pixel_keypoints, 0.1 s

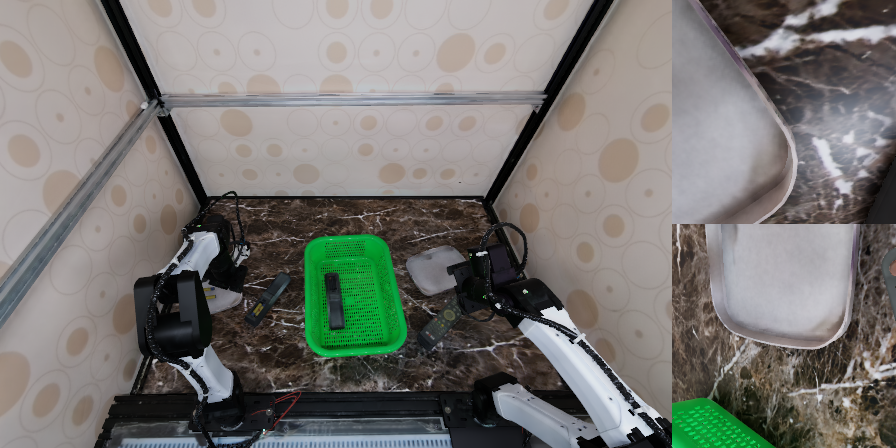R 309 154 778, -5 8 100, 30 95 -6, 72. L -298 184 882, -1 64 77, 96 21 -17, 39. Camera 881, 1 -65 -76

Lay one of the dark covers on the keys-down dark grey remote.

R644599500614565500624613500 L375549513398585514376582508
